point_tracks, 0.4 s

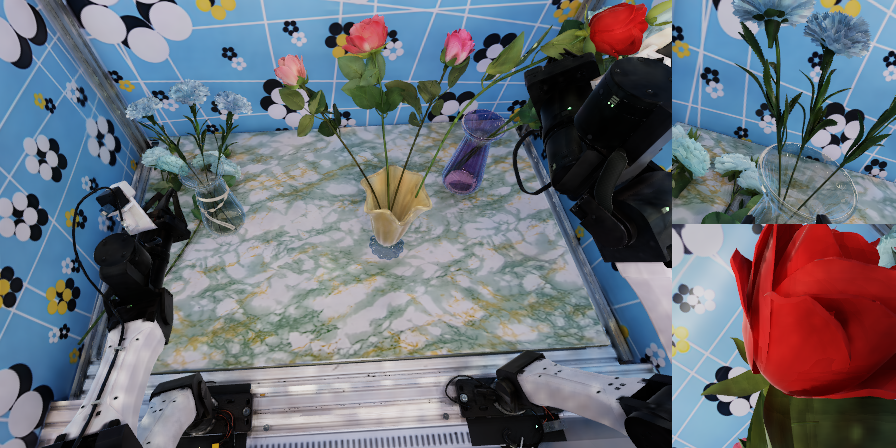R 281 -208 469, 18 -84 51, 61 50 62, 0. L -324 -52 710, -4 -84 54, 94 -23 -27, 28. Camera 827, -2 -53 -85
0: (573.5, 126.1, 0.408)
1: (557.5, 52.1, 0.463)
2: (561.2, 64.4, 0.475)
10: (151.5, 252.3, 0.645)
11: (175.9, 193.8, 0.704)
12: (155.6, 199.9, 0.717)

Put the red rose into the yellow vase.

0: (561.7, 135.5, 0.421)
1: (550.2, 60.8, 0.473)
2: (553.8, 72.7, 0.486)
10: (151.6, 252.4, 0.645)
11: (176.1, 193.9, 0.704)
12: (155.5, 200.1, 0.717)
